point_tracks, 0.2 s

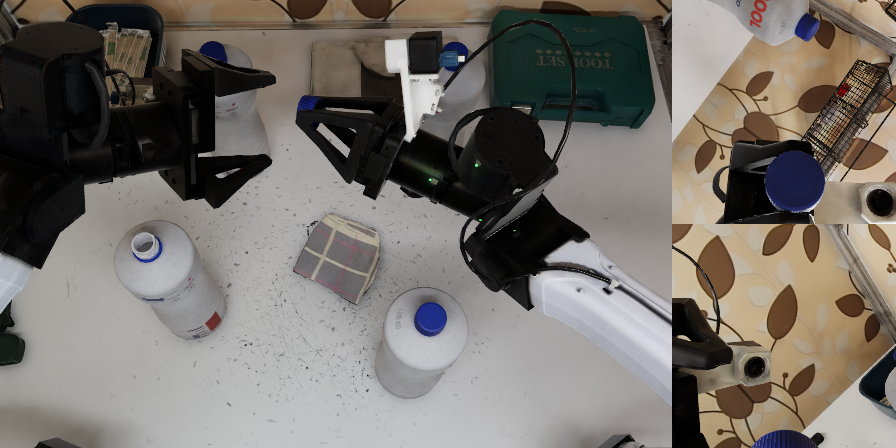R -18 -105 601, -90 -42 9, 30 -46 83, 30. L -72 -95 579, 82 -22 53, 9 -86 -50, 76. Camera 854, -1 -40 -92
0: (430.5, 166.9, 0.589)
1: (308.3, 123.7, 0.580)
2: (325.2, 107.6, 0.621)
10: (131.2, 141.4, 0.516)
11: (260.3, 71.5, 0.555)
12: (257.5, 168.4, 0.603)

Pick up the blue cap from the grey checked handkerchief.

0: (416.9, 170.2, 0.583)
1: (296.3, 123.7, 0.581)
2: (308.8, 112.5, 0.609)
10: (131.3, 141.3, 0.516)
11: (260.6, 71.5, 0.555)
12: (257.6, 168.7, 0.603)
